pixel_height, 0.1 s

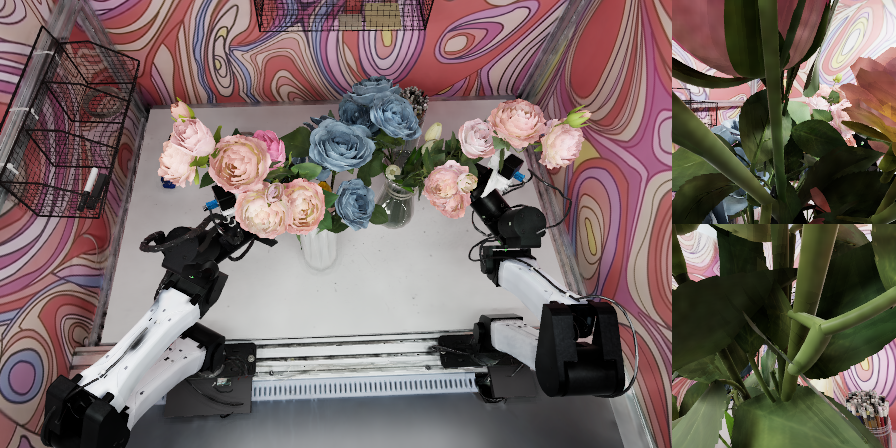R 224 653 480, -61 -33 72, 73 13 67, 2. L -70 578 360, 81 -37 45, 49 1 -87, 4. Camera 964, 0 89 46, 100 0 0

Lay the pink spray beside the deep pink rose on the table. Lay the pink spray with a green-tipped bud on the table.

R456154323499500499498 L290185401501505502496
